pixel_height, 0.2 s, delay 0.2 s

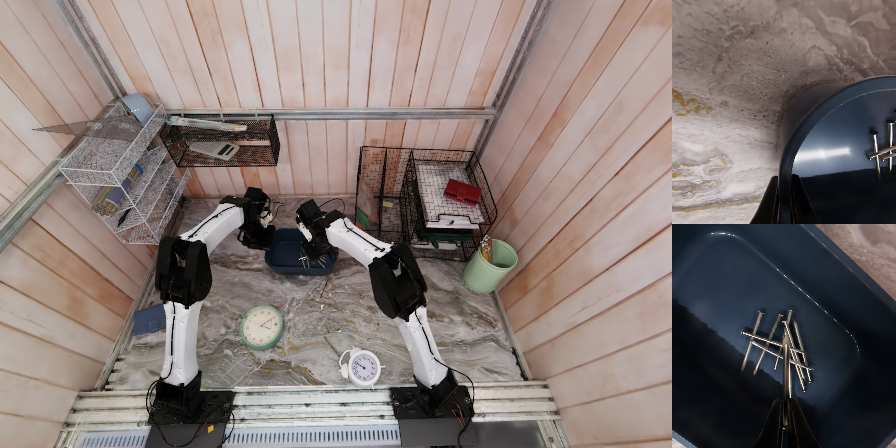R -68 807 540, -18 94 29, 80 -3 60, 2. L -235 827 576, 18 98 12, 98 -18 -5, 5. Camera 882, 0 77 63, 100 1 0

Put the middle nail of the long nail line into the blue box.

R314256040501500504498 L269248051499499501495
